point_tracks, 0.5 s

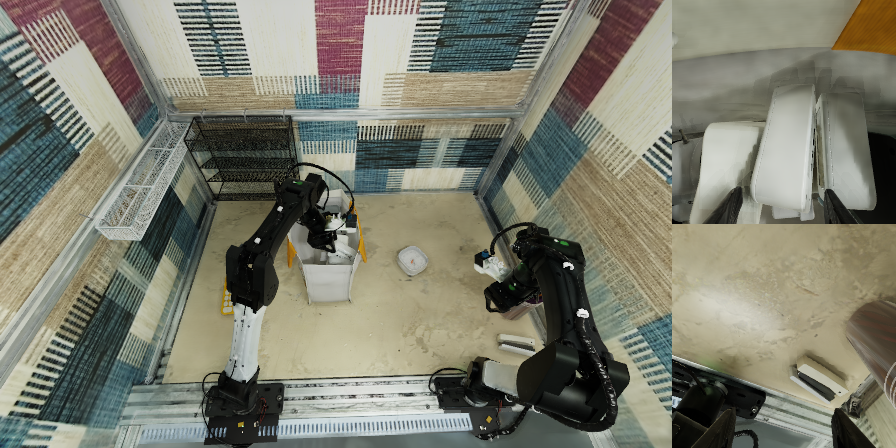R 430 206 748, 1 63 78, 89 -35 28, 59. L -11 60 882, 46 61 65, -8 75 -65, 49. Camera 883, -1 -63 -78
0: (522.1, 280.7, 0.655)
1: (488.1, 309.0, 0.737)
2: (510.1, 295.9, 0.759)
10: (312.7, 219.4, 0.805)
11: (331.6, 252.3, 0.860)
12: (333.5, 234.6, 0.905)

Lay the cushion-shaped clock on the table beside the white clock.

0: (522.1, 280.7, 0.655)
1: (488.0, 309.0, 0.736)
2: (510.2, 295.9, 0.759)
10: (315.2, 224.1, 0.808)
11: (333.4, 256.7, 0.863)
12: (335.0, 239.5, 0.908)
